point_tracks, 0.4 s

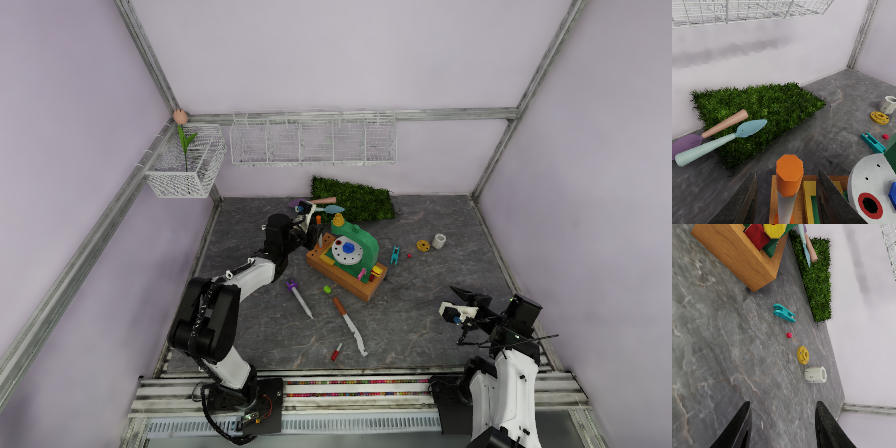R 340 212 803, -47 -33 82, 24 -94 -25, 42. L -60 -1 893, 57 -42 70, 81 44 -39, 40. Camera 888, 0 -63 -78
0: (490.1, 322.3, 0.705)
1: (448.5, 305.8, 0.811)
2: (455.8, 287.2, 0.795)
10: (292.1, 240.6, 0.808)
11: (324.7, 227.7, 0.881)
12: (310.3, 219.6, 0.904)

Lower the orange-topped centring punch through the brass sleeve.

0: (490.1, 322.3, 0.705)
1: (448.4, 305.9, 0.811)
2: (455.7, 287.2, 0.796)
10: (293.4, 237.4, 0.803)
11: (325.9, 223.8, 0.875)
12: (311.3, 215.7, 0.898)
